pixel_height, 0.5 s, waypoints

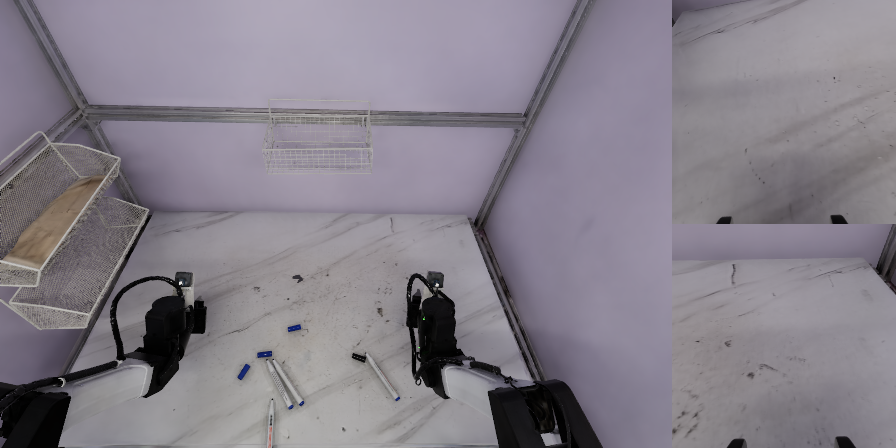R 245 717 437, 18 36 92, 98 -9 -16, 37. L -344 735 423, -18 47 87, 97 21 8, 37. Camera 823, 2 73 68, 100 -2 0

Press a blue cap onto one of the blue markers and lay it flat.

R410324104428464488499 L229309080446551524499
